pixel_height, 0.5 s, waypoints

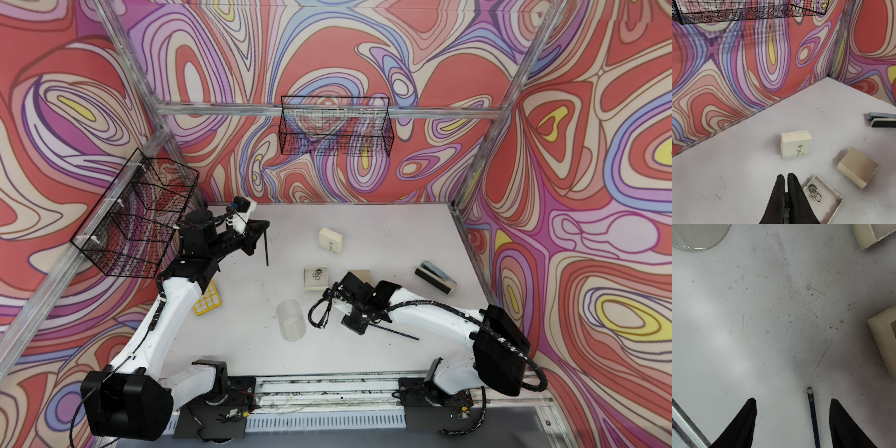R 68 824 327, -20 96 22, 45 -11 88, 51. L -187 592 497, 63 26 73, 76 -2 -65, 5. Camera 911, 2 76 65, 100 -2 0

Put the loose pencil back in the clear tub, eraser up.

R364313073466486449484 L265225319500500500496
